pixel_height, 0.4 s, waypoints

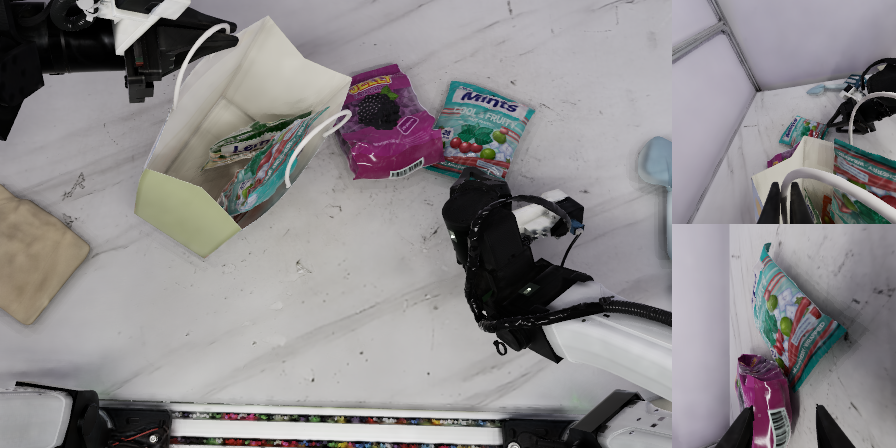R 174 713 311, 5 53 85, 16 83 -53, 42. L -105 453 351, 94 26 23, 14 30 -94, 4. Camera 788, 0 94 35, 100 0 0

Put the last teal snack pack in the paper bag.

R473190032503504500501 L223034335500500500497
